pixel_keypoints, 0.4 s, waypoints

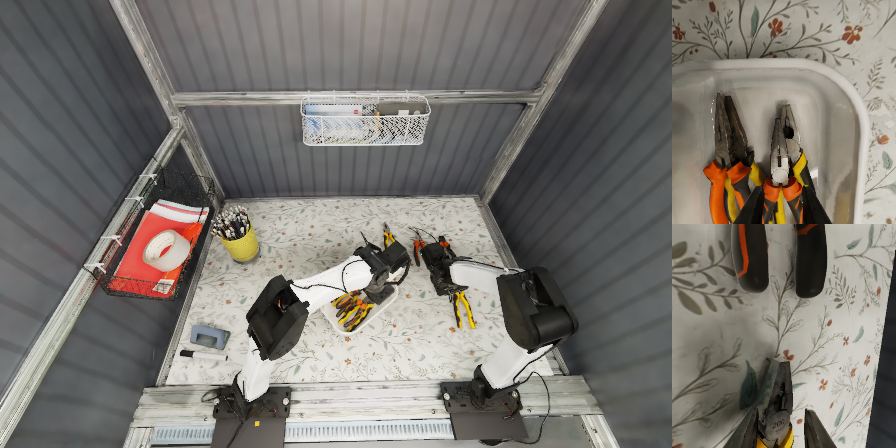R 406 203 923, 58 27 77, 79 -41 -45, 28. L 119 204 842, 14 43 89, 61 68 -42, 23. Camera 884, -1 -62 -78

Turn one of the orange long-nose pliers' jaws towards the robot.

R612579452611596457628587457 L536593566539612560533600554
